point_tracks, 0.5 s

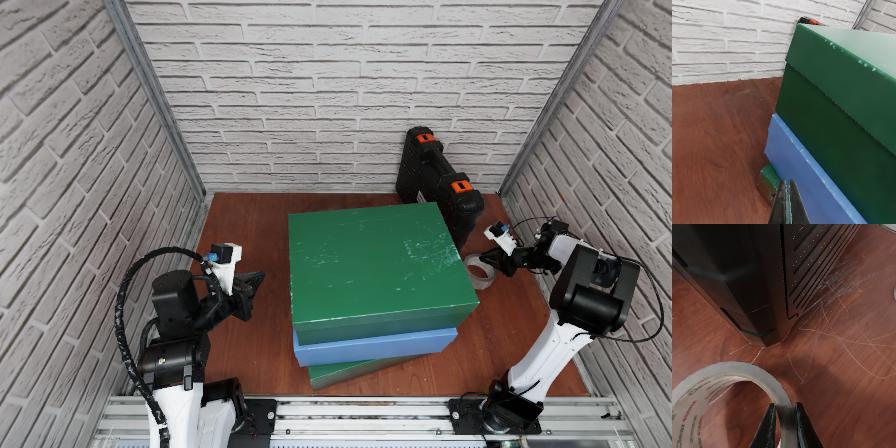R 456 101 969, -57 7 82, 66 -55 51, 16. L -165 112 672, 53 -39 76, 85 21 -49, 0. Camera 883, 1 -63 -78
0: (526.8, 257.7, 0.871)
1: (482.5, 260.7, 0.960)
2: (487.4, 253.6, 0.978)
10: (211.8, 310.4, 0.582)
11: (261.9, 278.2, 0.667)
12: (255.0, 275.4, 0.677)

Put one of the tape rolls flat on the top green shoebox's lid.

0: (532.1, 251.8, 0.847)
1: (486.8, 253.8, 0.939)
2: (490.8, 248.0, 0.953)
10: (211.7, 310.4, 0.581)
11: (261.8, 278.2, 0.667)
12: (255.0, 275.4, 0.677)
